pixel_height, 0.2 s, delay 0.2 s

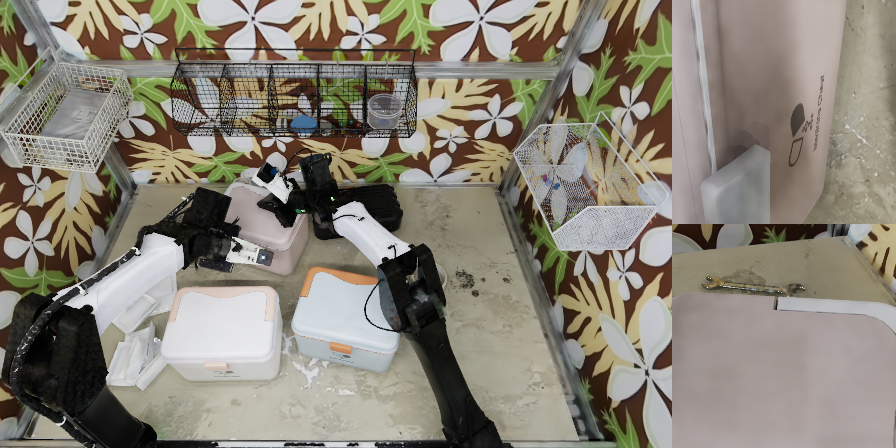R -178 708 626, -89 39 25, 26 -4 97, 0. L -231 738 519, 12 85 51, -24 53 -82, 0. Camera 876, 0 78 63, 100 0 0

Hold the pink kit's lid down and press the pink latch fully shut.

R263212149494500498500 L238252122498503498500
